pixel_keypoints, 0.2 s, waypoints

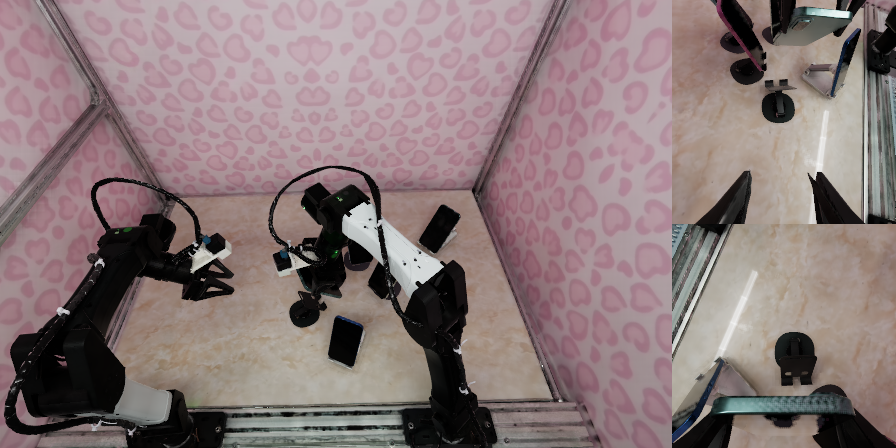R -61 130 777, -40 73 56, -42 -69 59, 72. L -252 136 767, 77 34 54, 25 61 -75, 43. Camera 882, -2 -64 -77

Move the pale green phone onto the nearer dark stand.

R494533498482608496467568489 L327570480384603476382570484
